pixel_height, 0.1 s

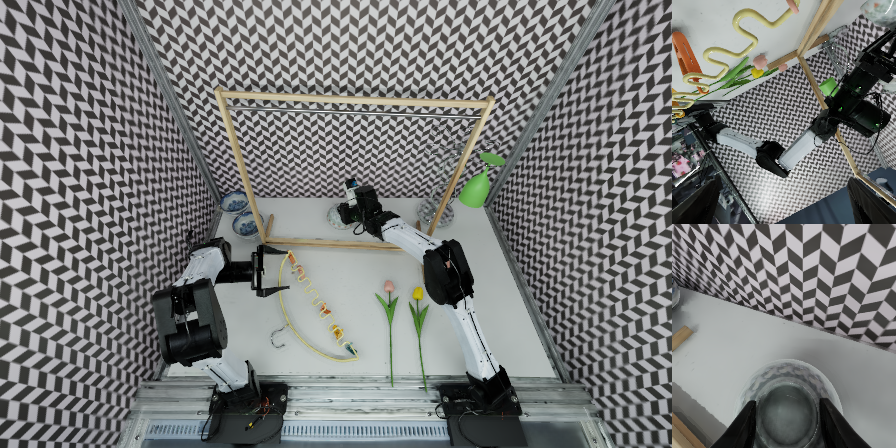R 31 774 696, -44 52 73, 88 10 46, 45. L -150 713 402, 94 28 21, -5 -47 88, 94. Camera 902, 0 78 62, 100 0 0

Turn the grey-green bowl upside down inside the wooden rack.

R347212094499496486455 L284270190500500500501
